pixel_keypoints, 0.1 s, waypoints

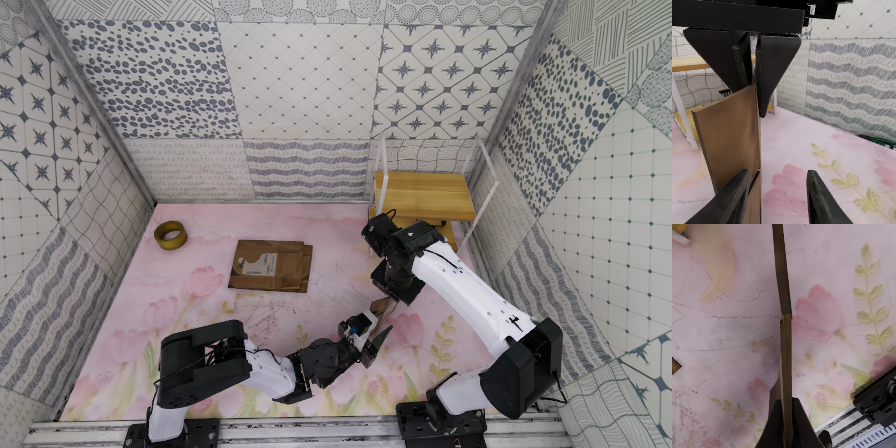R 137 164 774, 6 52 85, 76 53 -38, 3. L 105 229 764, 77 -48 43, 64 60 -48, 44. Camera 888, 2 -65 -76

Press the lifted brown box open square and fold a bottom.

R564575498557604495562610498 L502697523548661527531635521
